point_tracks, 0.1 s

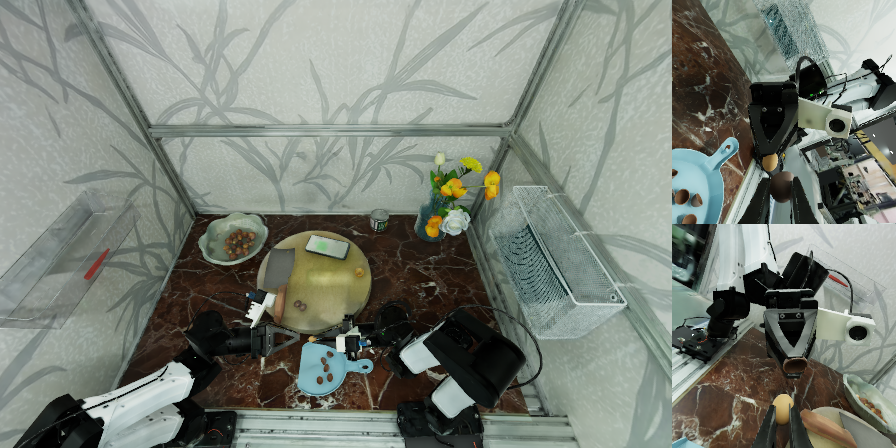R -43 276 703, -100 5 -6, -6 -97 23, 11. L -100 266 687, 100 -5 8, 7 -20 -98, 15. Camera 888, -2 -66 -75
0: (367.5, 335.1, 0.710)
1: (318.5, 345.5, 0.699)
2: (317.9, 331.7, 0.707)
10: (241.7, 340.6, 0.678)
11: (293.0, 337.9, 0.670)
12: (294.2, 335.3, 0.704)

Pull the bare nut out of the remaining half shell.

0: (367.5, 335.0, 0.710)
1: (318.4, 342.9, 0.700)
2: (318.0, 334.1, 0.705)
10: (241.1, 343.2, 0.683)
11: (292.5, 340.9, 0.684)
12: (293.0, 339.6, 0.704)
